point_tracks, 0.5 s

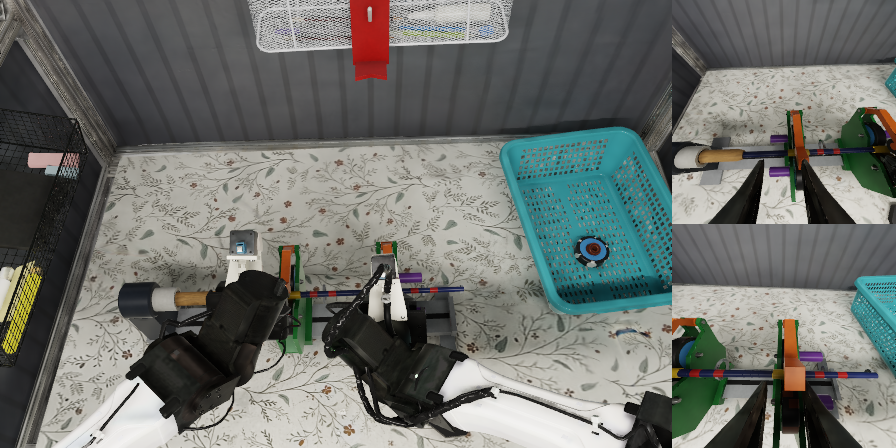R 76 112 822, 4 -44 90, 99 -8 -8, 35. L -109 88 778, 5 -36 93, 100 1 -4, 35. Camera 924, -7 -53 -85
0: (390.1, 349.0, 0.714)
1: (367.8, 298.9, 0.824)
2: (404.3, 296.6, 0.820)
10: (242.2, 331.0, 0.666)
11: (278.8, 285.7, 0.777)
12: (240.4, 284.9, 0.779)

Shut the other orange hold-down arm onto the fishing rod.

0: (395.7, 346.0, 0.634)
1: (369.1, 289.3, 0.742)
2: (409.9, 287.3, 0.739)
10: (242.2, 330.9, 0.666)
11: (279.1, 285.7, 0.777)
12: (240.2, 284.9, 0.779)
